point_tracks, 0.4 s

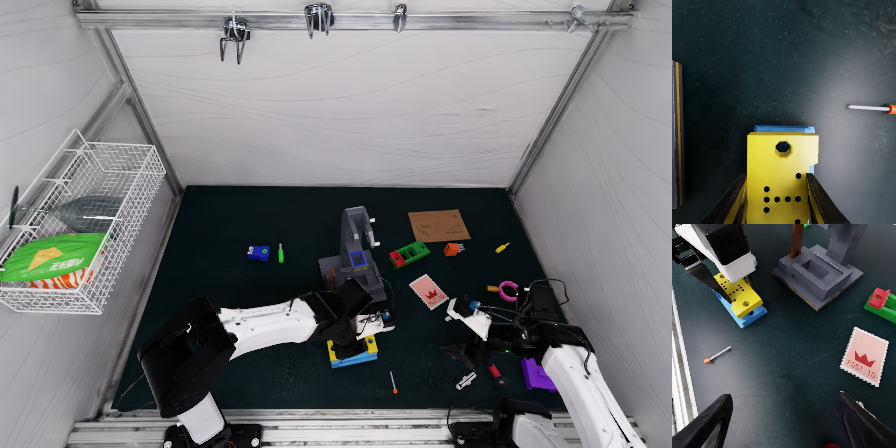R 257 243 784, -69 14 71, 46 -68 57, 80. L 54 279 842, 40 47 78, 20 79 -58, 47. Camera 877, 1 -64 -77
0: (507.4, 338.2, 0.699)
1: (445.4, 353.3, 0.755)
2: (457.4, 314.7, 0.813)
10: (338.8, 328.4, 0.748)
11: (362.0, 354.6, 0.823)
12: (355.4, 327.2, 0.862)

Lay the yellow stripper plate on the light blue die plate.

0: (507.4, 338.2, 0.698)
1: (445.3, 353.4, 0.755)
2: (457.4, 314.6, 0.813)
10: (339.4, 330.8, 0.746)
11: (361.8, 352.7, 0.826)
12: (356.5, 330.4, 0.856)
